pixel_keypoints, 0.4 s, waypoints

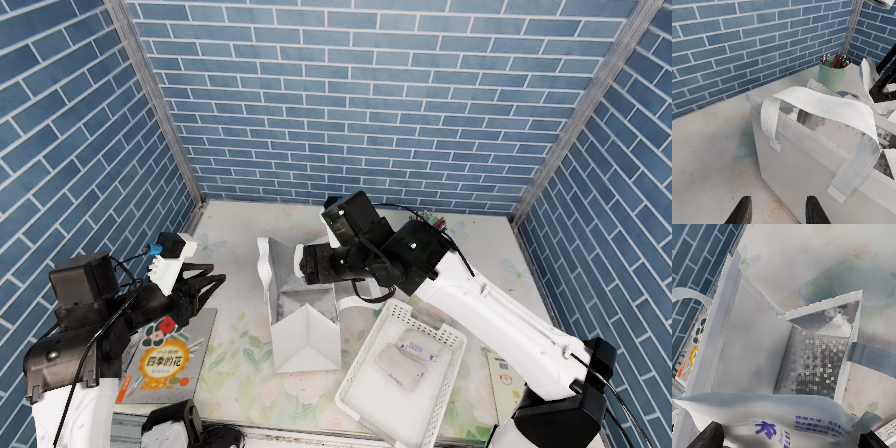R -27 78 609, -49 16 86, 86 -3 50, 74. L -225 93 569, 60 -28 75, 77 47 -44, 33. Camera 816, 1 -68 -73

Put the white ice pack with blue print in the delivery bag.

R517541471460542472500537474 L308622498387589497368563501
